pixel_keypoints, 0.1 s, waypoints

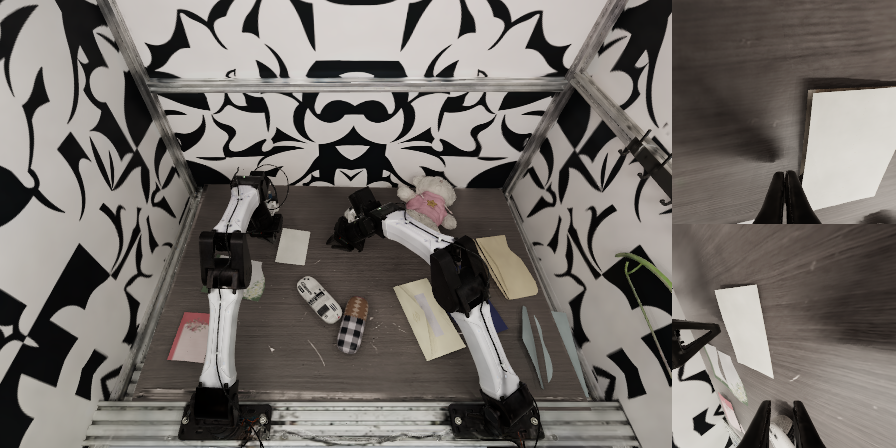R -11 58 1021, -65 36 67, 73 55 40, 13. L -202 50 1076, 16 61 77, 98 -3 -18, 0. Camera 904, 1 -62 -78

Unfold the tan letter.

R513504517479517509489528515 L427492507441527505435527505
